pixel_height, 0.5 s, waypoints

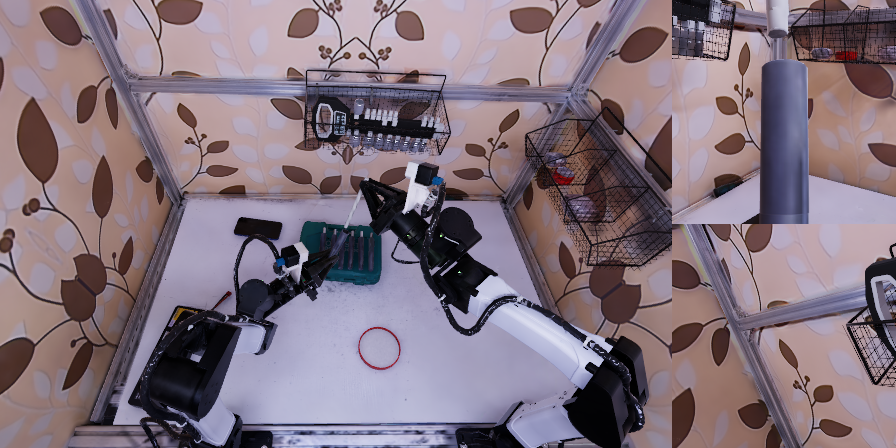R 75 479 487, -65 -21 73, 62 40 67, 8. L 5 655 441, 81 -25 53, 54 -1 -84, 13. Camera 909, 2 77 63, 100 -3 0

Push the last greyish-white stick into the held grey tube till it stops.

R371187432505501505492 L330257255500500499488
